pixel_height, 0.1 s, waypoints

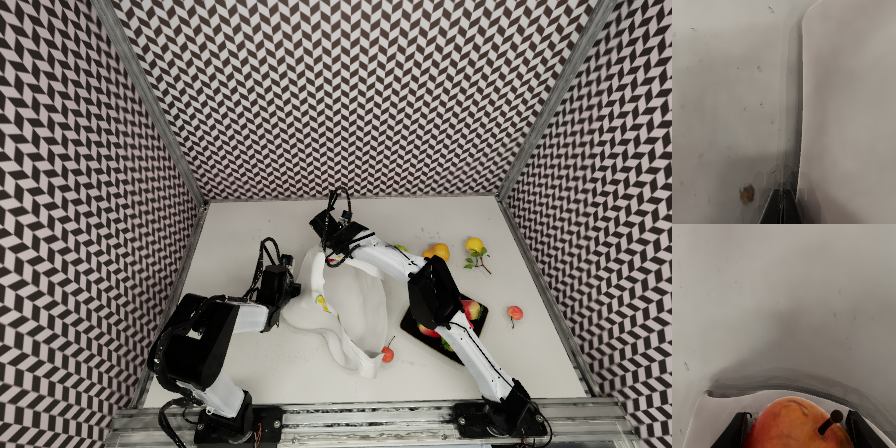R -17 834 580, -8 85 52, 95 22 -22, 55. L -154 865 463, 15 70 69, 98 -1 -20, 2. Camera 889, -1 77 63, 100 2 0

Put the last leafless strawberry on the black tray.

R350238103497503501459 L291287023501499500498
